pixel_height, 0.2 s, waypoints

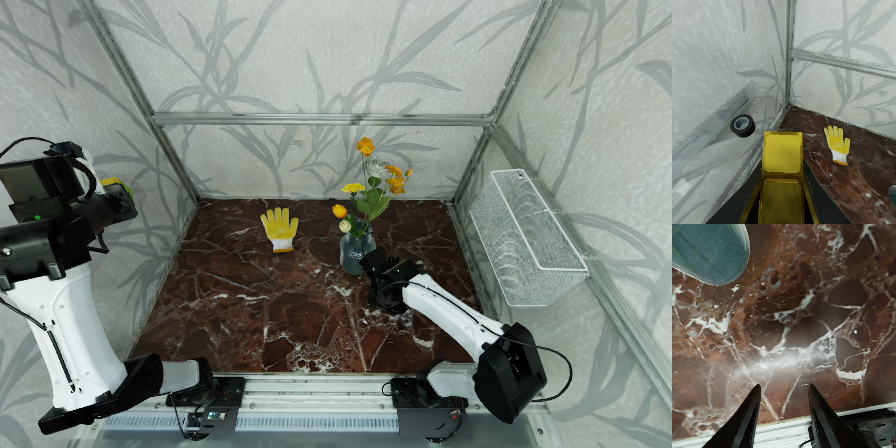R 144 772 335, 6 97 23, 97 0 -25, 49. L -450 397 394, -35 48 80, 92 0 40, 31. Camera 886, 0 77 64, 100 0 0

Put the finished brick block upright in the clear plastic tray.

R385302113500500500501 L095197494501499501488
